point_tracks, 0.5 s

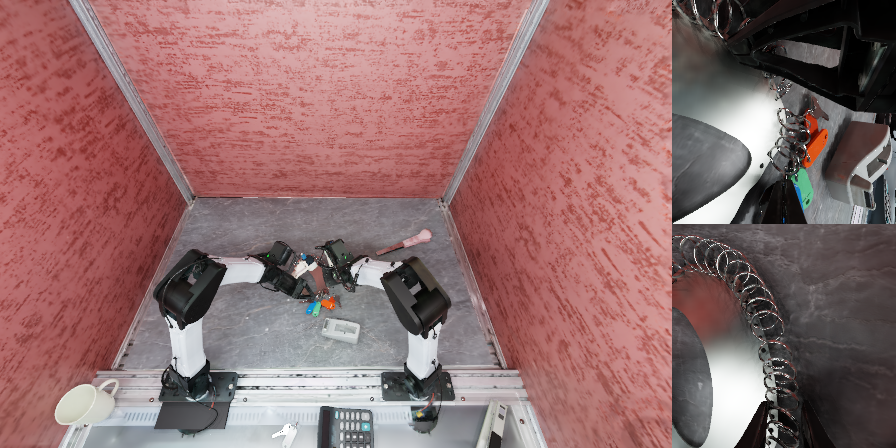R -19 186 978, -32 25 91, 91 -17 37, 23. L -84 245 921, 74 53 41, 51 -5 -86, 1. Camera 894, 2 -63 -78
0: (342.1, 272.5, 0.868)
1: (325.3, 276.9, 0.970)
2: (336.3, 274.0, 0.986)
10: (282.5, 280.0, 0.872)
11: (312.8, 296.3, 0.912)
12: (310.2, 295.2, 0.930)

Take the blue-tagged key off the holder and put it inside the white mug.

0: (342.5, 273.0, 0.867)
1: (328.8, 276.9, 0.973)
2: (333.9, 275.6, 0.980)
10: (287.7, 274.4, 0.862)
11: (315.1, 293.3, 0.909)
12: (311.0, 294.3, 0.921)
